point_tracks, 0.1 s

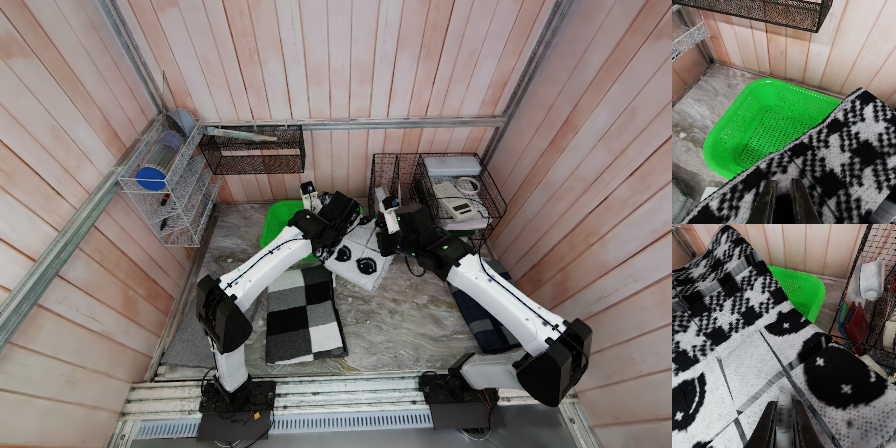R 129 30 779, -36 -14 92, 92 -24 32, 9. L -75 -20 809, -33 -25 91, 92 -32 24, 9. Camera 887, -1 -64 -77
0: (406.2, 243.2, 0.668)
1: (376.7, 235.9, 0.774)
2: (385.5, 233.4, 0.784)
10: (322.1, 228.0, 0.699)
11: (315.3, 215.7, 0.812)
12: (306.1, 218.7, 0.805)

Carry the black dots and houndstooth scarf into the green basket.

0: (398.9, 231.0, 0.694)
1: (369.5, 225.2, 0.796)
2: (375.1, 223.2, 0.804)
10: (318.2, 222.5, 0.719)
11: (307.8, 212.9, 0.830)
12: (301.8, 215.2, 0.823)
